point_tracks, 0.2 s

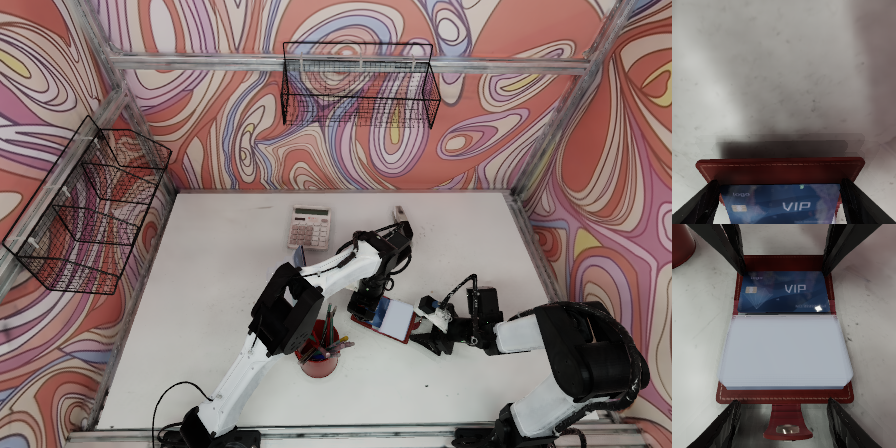R 206 260 924, -74 12 66, 41 -70 58, 61. L 80 208 948, -4 63 78, 41 -70 58, 85. Camera 891, 1 -63 -77
0: (463.6, 330.1, 0.845)
1: (413.1, 341.0, 0.901)
2: (421.9, 313.3, 0.948)
10: (371.9, 280.7, 0.854)
11: (373.7, 287.8, 0.978)
12: (359.2, 321.4, 0.917)

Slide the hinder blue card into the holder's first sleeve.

0: (463.6, 330.0, 0.845)
1: (413.1, 340.8, 0.901)
2: (421.9, 313.4, 0.948)
10: (372.1, 280.1, 0.854)
11: (373.7, 287.8, 0.977)
12: (359.7, 320.1, 0.918)
